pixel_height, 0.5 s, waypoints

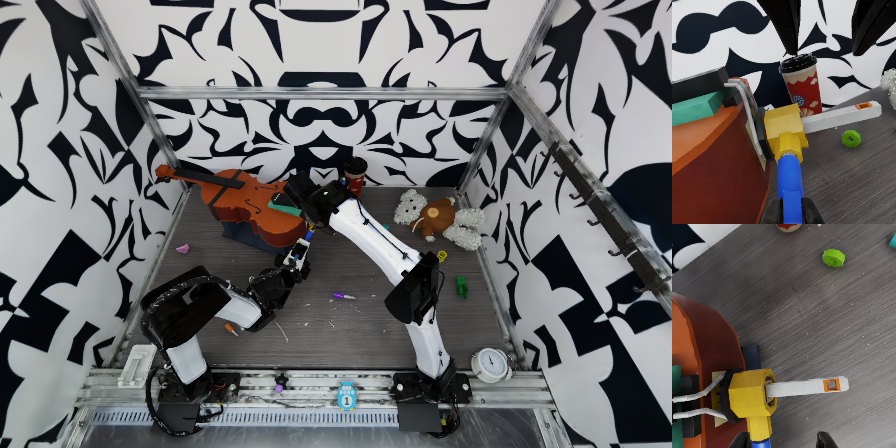R -22 653 529, 6 81 58, 85 27 -45, 30. L -83 726 488, 36 -4 93, 90 28 -34, 7. Camera 897, 1 79 61, 100 -1 0

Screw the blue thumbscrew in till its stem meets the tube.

R325218244500500500501 L304242173514496536493
